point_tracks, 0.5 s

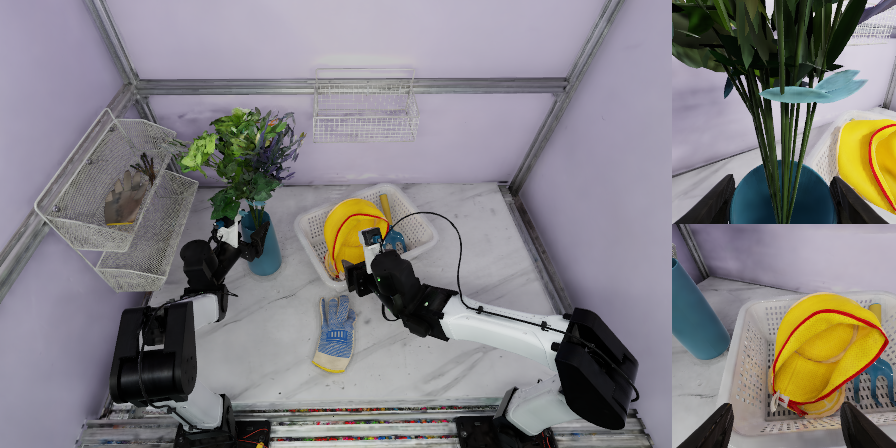R 58 82 828, -38 -38 84, 91 -29 29, 78. L -202 -9 864, 45 -72 53, 89 38 -25, 70. Camera 877, 0 -64 -77
0: (386.4, 285.7, 0.727)
1: (341.7, 265.4, 0.814)
2: (379.0, 252.3, 0.842)
10: (223.1, 257.7, 0.800)
11: (269.1, 227.2, 0.852)
12: (238.5, 213.5, 0.875)

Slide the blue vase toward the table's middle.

0: (365.0, 309.8, 0.721)
1: (317.7, 282.5, 0.796)
2: (361.8, 265.8, 0.829)
10: (222.5, 273.9, 0.793)
11: (275.1, 252.4, 0.834)
12: (252.0, 233.3, 0.869)
